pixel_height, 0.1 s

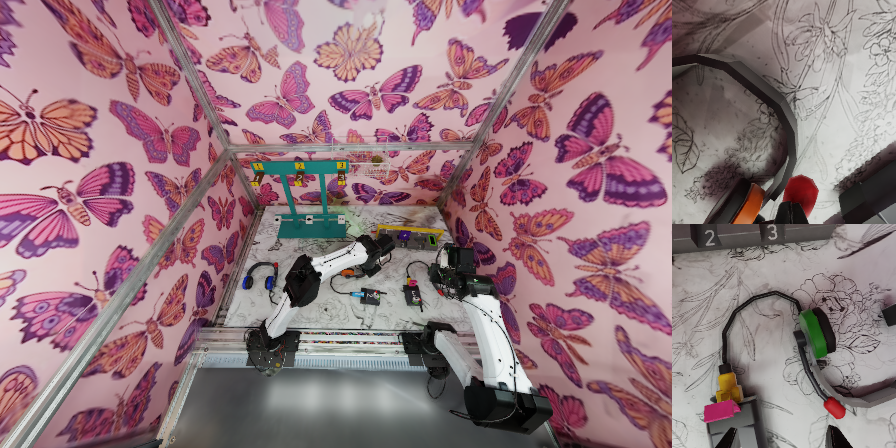R 383 701 317, 15 84 52, 97 -2 -24, 43. L 117 781 374, 6 98 19, 57 12 -81, 0. Camera 872, -2 78 63, 100 2 0

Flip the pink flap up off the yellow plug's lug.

R442271186492499503501 L368272061499500502500
